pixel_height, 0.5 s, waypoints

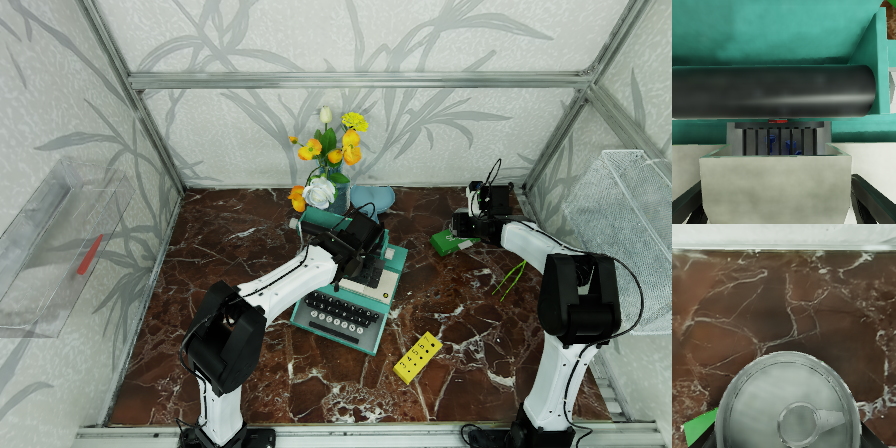R 369 801 617, -1 76 65, 100 0 1, 71. L 46 761 452, 18 88 44, 93 -1 -37, 97. Camera 873, 0 79 61, 100 0 0

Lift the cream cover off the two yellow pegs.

R466224071500500500492 L355267112500500500498
